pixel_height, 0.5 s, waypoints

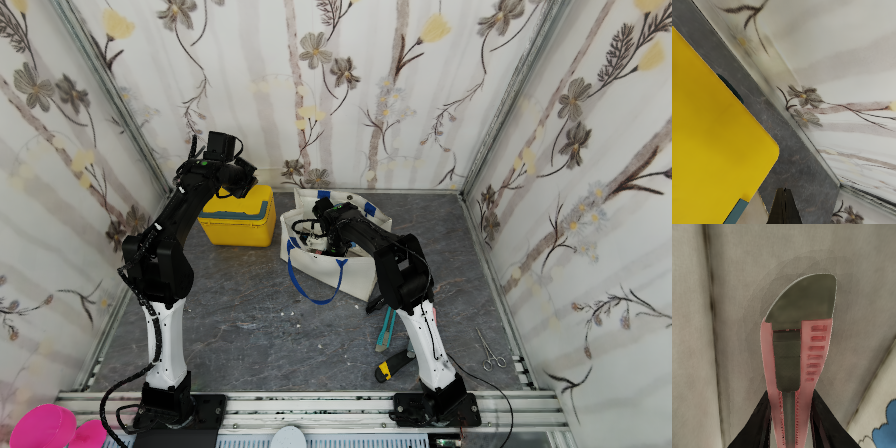R 13 853 534, -4 100 7, 35 -5 94, 28. L -234 667 702, 28 72 64, 52 -67 53, 0. Camera 891, 2 78 63, 100 -2 0

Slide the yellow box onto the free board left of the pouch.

R335266020494504499516 L232179169492436479500
